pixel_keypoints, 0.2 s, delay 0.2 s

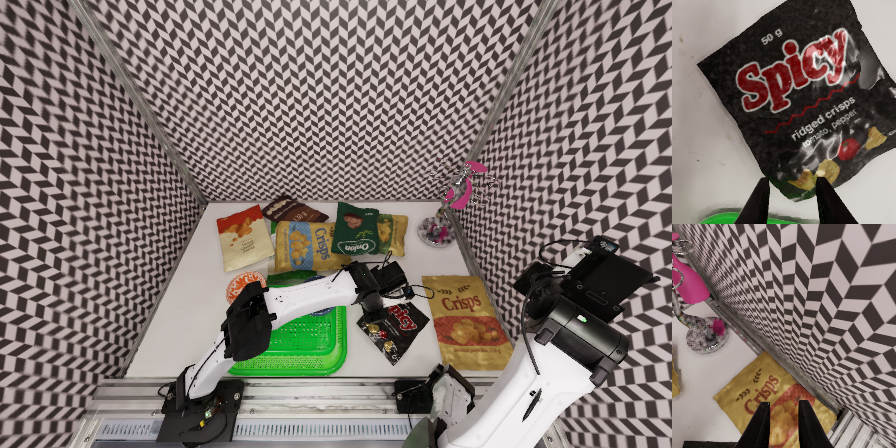R 432 116 479, 59 -7 81, 70 55 -46, 18. L 125 264 715, 28 57 77, 19 76 -63, 32. Camera 793, -1 -64 -77

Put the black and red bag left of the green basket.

R721613500698573503723595497 L534611497544645492538616501
